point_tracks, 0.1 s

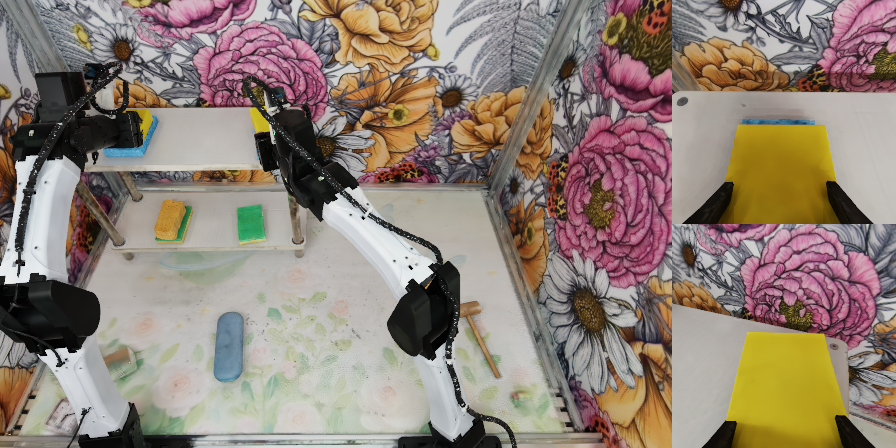R -123 -185 798, -36 -55 75, 93 -28 24, 57. L -429 -201 805, -3 -34 94, 100 -1 3, 58. Camera 880, 1 -64 -77
0: (291.8, 158.3, 0.708)
1: (257.1, 137.4, 0.789)
2: (293.6, 129.0, 0.807)
10: (94.7, 133.0, 0.692)
11: (146.1, 125.9, 0.806)
12: (107.5, 126.1, 0.804)

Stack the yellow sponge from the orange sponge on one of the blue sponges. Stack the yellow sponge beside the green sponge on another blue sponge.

0: (292.0, 158.4, 0.708)
1: (247.9, 139.6, 0.784)
2: (302.2, 127.0, 0.812)
10: (94.7, 133.0, 0.692)
11: (155.0, 125.8, 0.806)
12: (98.6, 126.2, 0.803)
